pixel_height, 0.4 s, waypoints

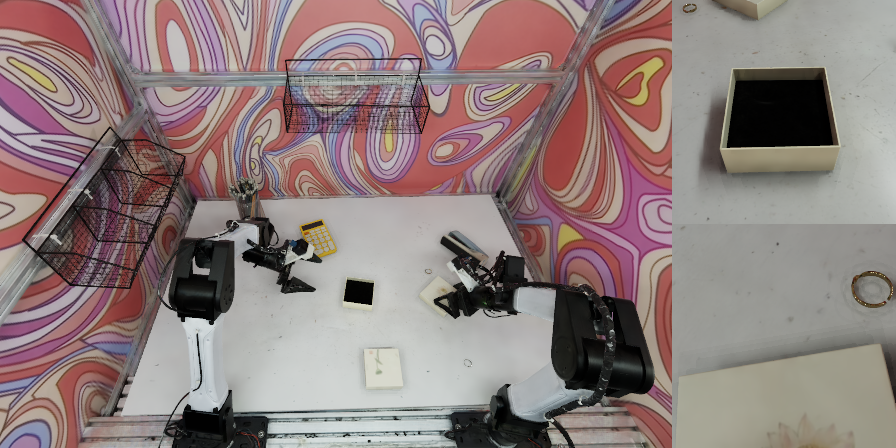R 306 812 440, -55 70 45, 78 23 58, 90. L -69 756 475, 90 41 -15, -17 1 -99, 90. Camera 845, -1 75 66, 100 1 0

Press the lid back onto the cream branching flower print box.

R448292038504499500501 L314275087499500500501
